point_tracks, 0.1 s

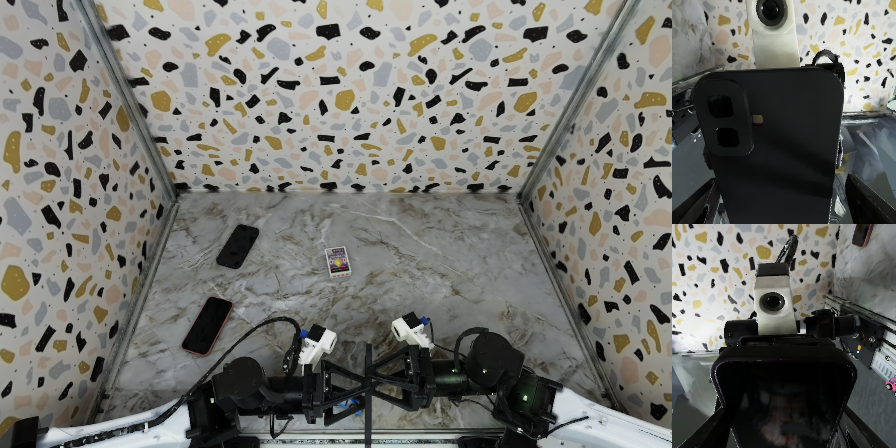R 65 259 618, -100 5 4, 6 67 74, 74. L 39 273 600, 100 -2 -2, -3 -65 -76, 85. Camera 889, 1 -65 -76
0: (448.4, 377.7, 0.613)
1: (375.7, 369.5, 0.583)
2: (374.8, 390.3, 0.652)
10: (286.0, 395.1, 0.602)
11: (361.3, 383.3, 0.560)
12: (359.9, 403.2, 0.640)

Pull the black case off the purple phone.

0: (448.9, 377.3, 0.612)
1: (376.4, 371.6, 0.588)
2: (374.8, 386.7, 0.640)
10: (285.5, 395.2, 0.601)
11: (360.7, 383.3, 0.559)
12: (359.6, 403.2, 0.639)
